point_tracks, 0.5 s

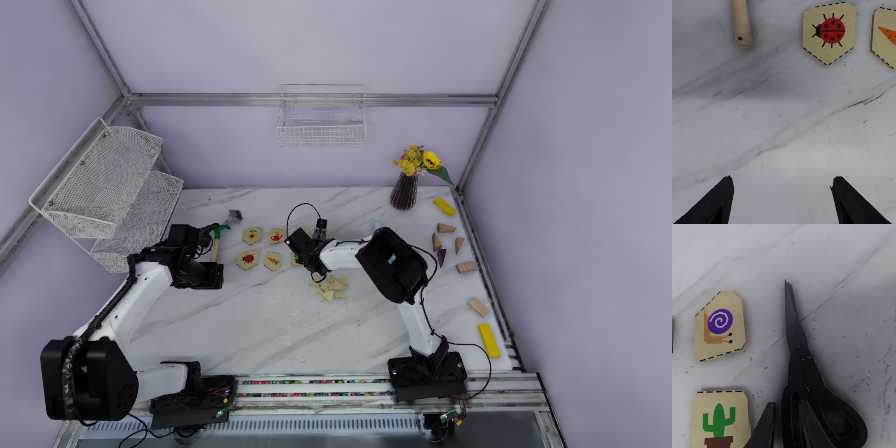R -64 95 1038, -2 -5 100, 98 18 3, 16. L -358 159 866, 0 35 94, 100 0 0, 70. Camera 904, 0 -62 -79
0: (315.3, 257.8, 0.918)
1: (311.6, 251.3, 1.038)
2: (322.2, 253.1, 1.039)
10: (189.8, 272.0, 0.754)
11: (224.6, 280.6, 0.867)
12: (192.7, 280.6, 0.866)

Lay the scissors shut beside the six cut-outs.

0: (317.1, 261.5, 0.924)
1: (314.7, 255.6, 1.044)
2: (325.0, 257.2, 1.043)
10: (189.7, 271.4, 0.754)
11: (224.7, 279.5, 0.867)
12: (192.8, 279.6, 0.867)
